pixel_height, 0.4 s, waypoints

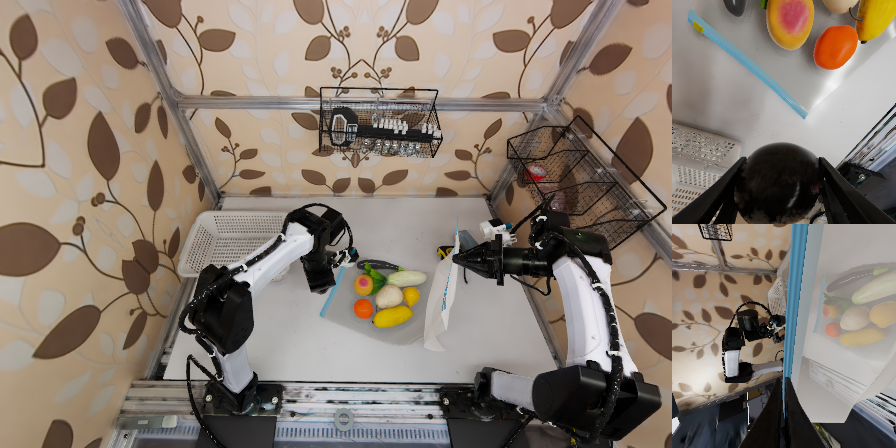R 277 565 358, -86 41 31, 38 91 -15, 3. L -51 739 400, 2 100 1, 33 1 -94, 70. Camera 889, 0 78 63, 100 0 0

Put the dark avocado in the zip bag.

R459259323500500500497 L333289131499528502496
